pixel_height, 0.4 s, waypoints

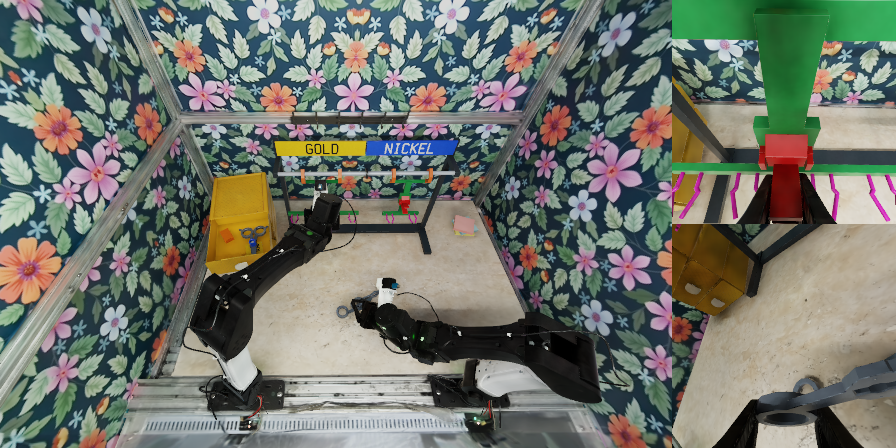R 74 782 334, -54 48 69, 75 65 14, 40. L -39 637 584, -1 44 90, 100 -1 1, 16. Camera 886, 0 77 63, 100 0 0

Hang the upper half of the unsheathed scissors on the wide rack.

R352288134500521550488 L323209248500500500487
